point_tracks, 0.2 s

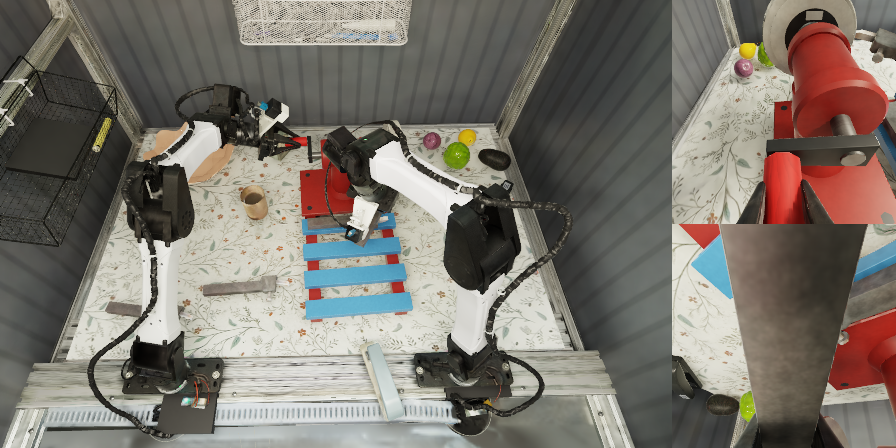R 103 -51 879, 29 23 93, -85 -38 36, 24. L -102 -206 954, 94 8 33, 8 88 -47, 22. Camera 863, -1 -54 -84
0: (370.1, 184.9, 0.767)
1: (389.4, 205.4, 0.871)
2: (372.2, 198.5, 0.887)
10: (246.4, 134.2, 0.915)
11: (295.5, 148.4, 0.944)
12: (294.9, 135.3, 0.964)

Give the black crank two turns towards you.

0: (370.0, 183.9, 0.768)
1: (384.0, 201.6, 0.877)
2: (376.3, 198.4, 0.884)
10: (246.3, 134.1, 0.915)
11: (295.3, 144.5, 0.950)
12: (294.9, 138.3, 0.959)
